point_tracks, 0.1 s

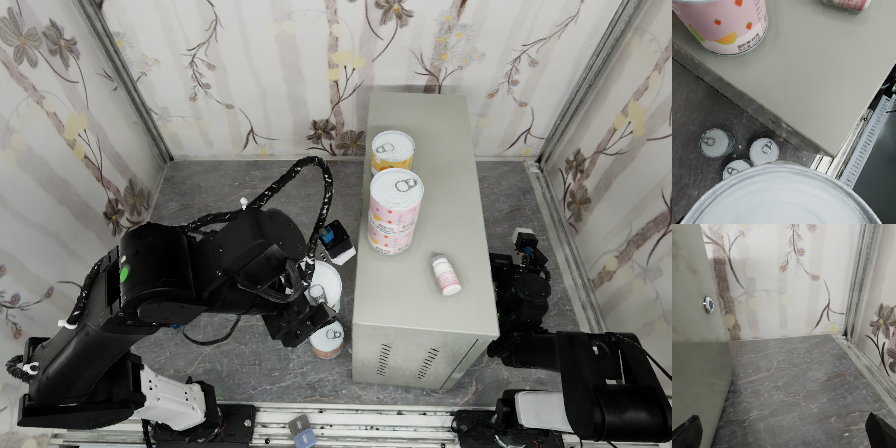R 371 39 885, 14 -77 62, 99 12 -8, 94. L -28 99 561, 54 21 81, 47 73 -50, 74. Camera 926, -2 -56 -83
0: (510.7, 289.3, 0.811)
1: (477.6, 238.6, 0.889)
2: (530.5, 245.1, 0.880)
10: (255.2, 288.3, 0.463)
11: (331.6, 323.6, 0.537)
12: (301.4, 268.6, 0.584)

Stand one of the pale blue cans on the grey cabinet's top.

0: (510.7, 289.3, 0.811)
1: (477.6, 238.5, 0.889)
2: (530.4, 245.0, 0.880)
10: (255.3, 287.6, 0.462)
11: (330.7, 317.3, 0.539)
12: (305.5, 271.4, 0.578)
